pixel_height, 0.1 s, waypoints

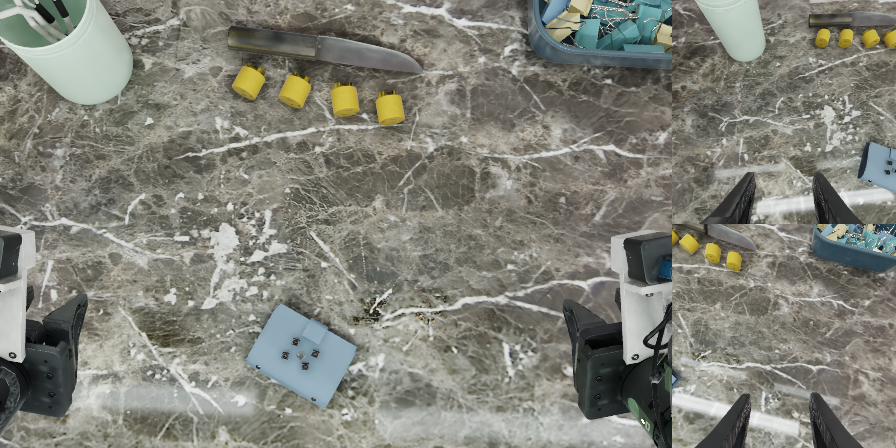R 238 560 18, -10 79 60, 98 -1 18, 43. L -227 557 22, 11 78 62, 99 0 -17, 44. Camera 768, 2 99 16, 100 -2 0

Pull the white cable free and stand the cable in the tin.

R597299214504500502501 L052303211499499500501
